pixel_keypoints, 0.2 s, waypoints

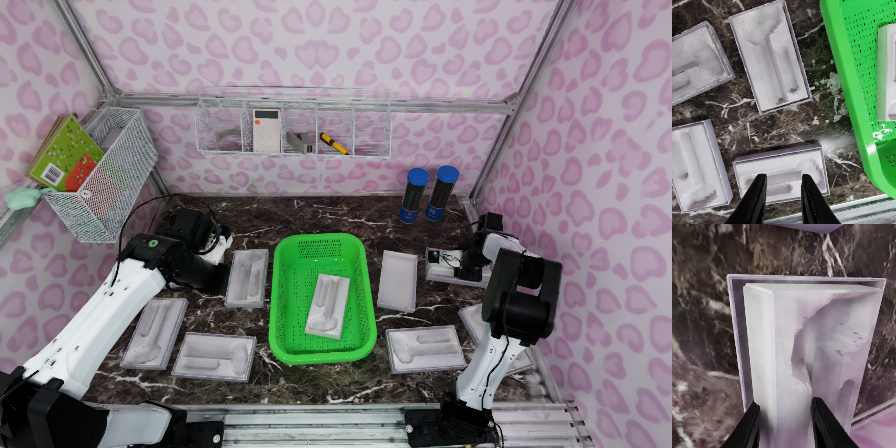R 364 136 977, -6 37 93, 15 -91 38, 34. L -272 136 755, 7 37 93, 97 20 -16, 26. Camera 876, 1 -64 -77

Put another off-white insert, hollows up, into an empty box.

R639550503620573507621564494 L359570500394592499374584501
